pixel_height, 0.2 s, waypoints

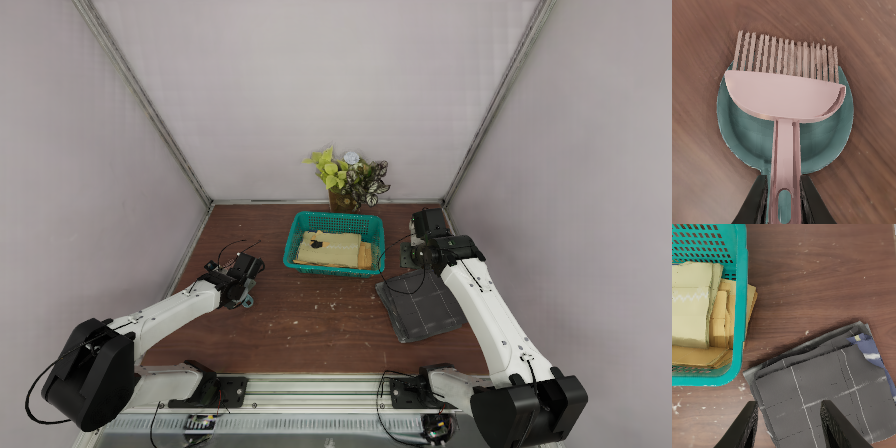R 218 590 366, 4 87 49, 100 0 -8, 45. L -350 730 339, -41 81 43, 61 -11 79, 21. Camera 798, -1 76 65, 100 1 0

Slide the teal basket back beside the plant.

R412257208500500500501 L237288064499500498479
